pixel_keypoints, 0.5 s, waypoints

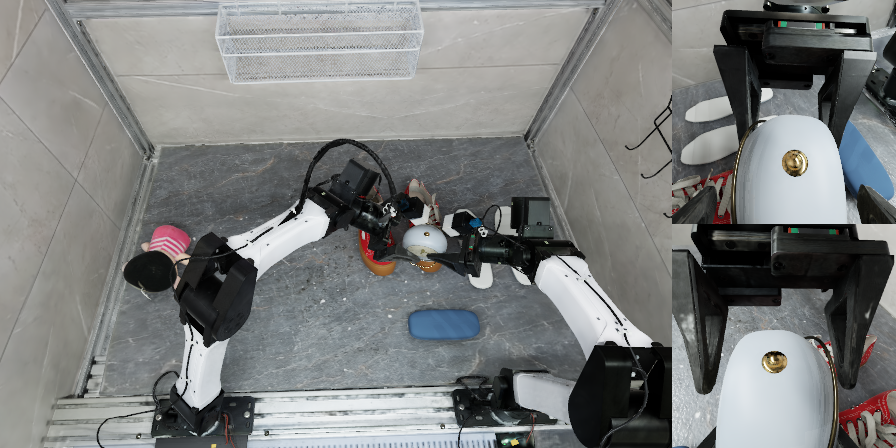R 206 42 815, -85 -5 53, 29 -87 39, 53. L 166 30 816, 89 38 25, -25 87 -43, 89. Camera 900, -1 -53 -85

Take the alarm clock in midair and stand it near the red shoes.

R662538500596553502603509499 L529492509577553515583496506
